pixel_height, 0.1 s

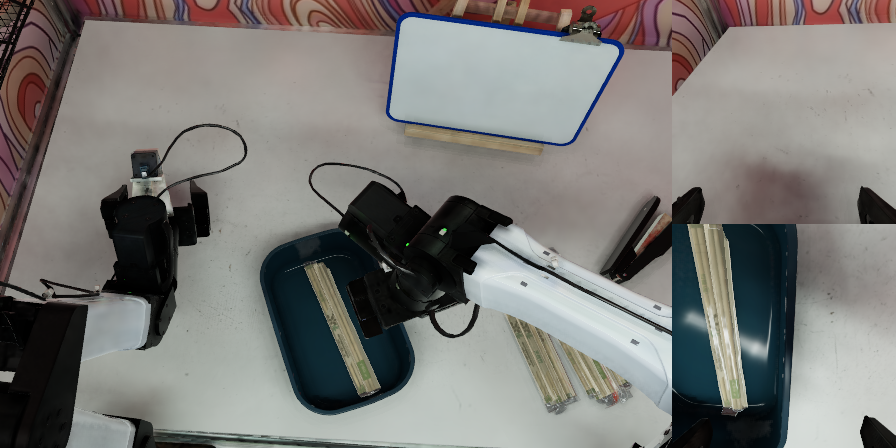R 92 724 223, -6 99 8, 93 3 36, 90. L -247 764 402, -18 42 89, 98 11 15, 91. Camera 838, 1 91 42, 100 -1 0

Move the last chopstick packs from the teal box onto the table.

R379301119503505498501 L159191074
